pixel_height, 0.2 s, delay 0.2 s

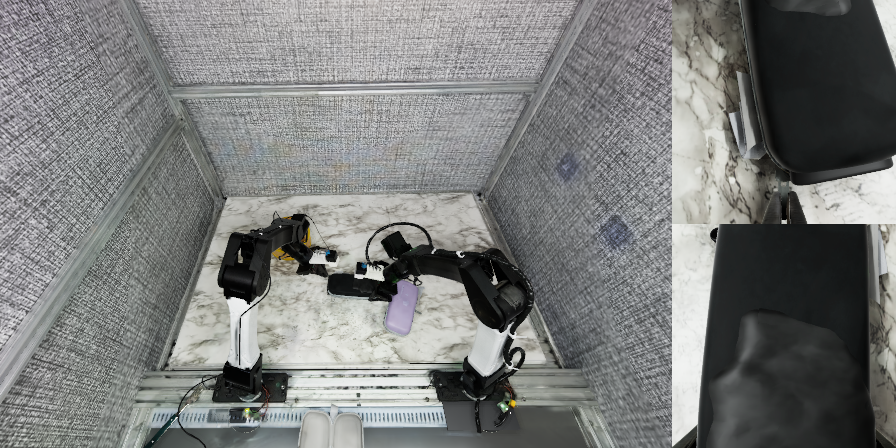R 101 862 435, -55 84 1, 6 3 100, 81. L -60 858 486, 59 78 -20, -27 -3 -96, 4. Camera 885, -2 77 64, 100 2 0

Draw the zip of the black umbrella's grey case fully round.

R369286030503495502488 L322273026504503508497
